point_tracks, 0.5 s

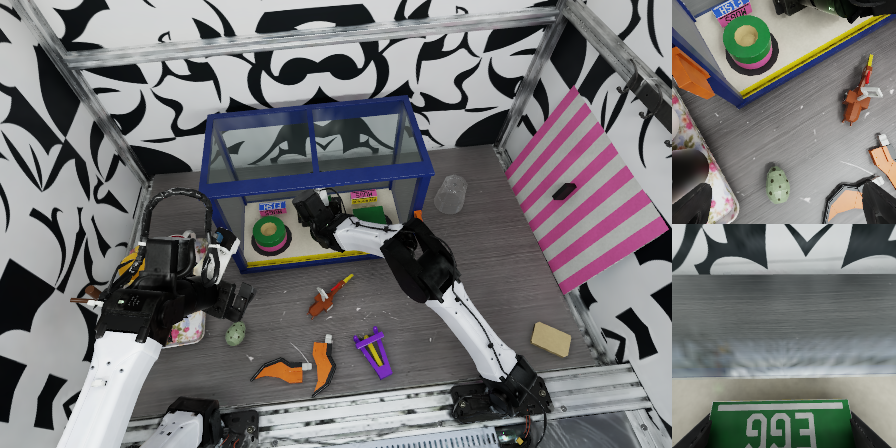R -51 -62 1069, -8 -42 91, 99 -11 4, 75. L -210 120 733, 26 1 97, 91 33 -25, 95. Camera 889, -3 -56 -83
0: (320.2, 219.3, 0.960)
1: (301.9, 204.3, 1.067)
2: (334.8, 200.6, 1.070)
10: (191.2, 295.0, 0.617)
11: (254.5, 295.5, 0.719)
12: (205.8, 273.9, 0.747)

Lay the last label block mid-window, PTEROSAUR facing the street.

0: (320.4, 219.2, 0.960)
1: (298.7, 204.6, 1.067)
2: (338.3, 200.3, 1.071)
10: (191.1, 295.1, 0.617)
11: (254.6, 295.5, 0.719)
12: (205.6, 273.9, 0.747)
